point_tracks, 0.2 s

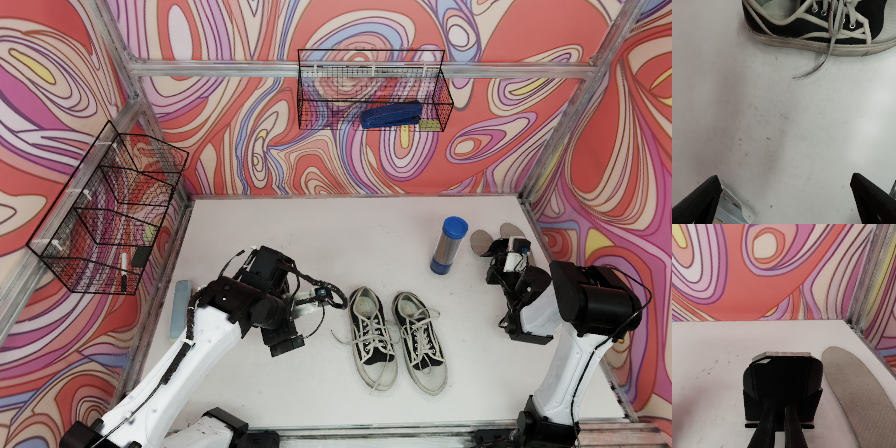R 446 77 991, 2 -66 75, 100 3 -1, 5. L -96 200 763, 25 36 90, 31 85 -42, 92. Camera 884, 0 -65 -76
0: (514.7, 287.0, 0.901)
1: (494.8, 252.1, 0.991)
2: (504.0, 252.4, 0.991)
10: (266.5, 311.0, 0.656)
11: (297.5, 345.7, 0.740)
12: (283.8, 294.2, 0.787)

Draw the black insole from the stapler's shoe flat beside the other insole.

0: (514.2, 287.3, 0.902)
1: (490.3, 250.6, 0.986)
2: (506.8, 250.5, 0.987)
10: (266.5, 311.0, 0.656)
11: (297.5, 345.9, 0.740)
12: (283.7, 294.2, 0.788)
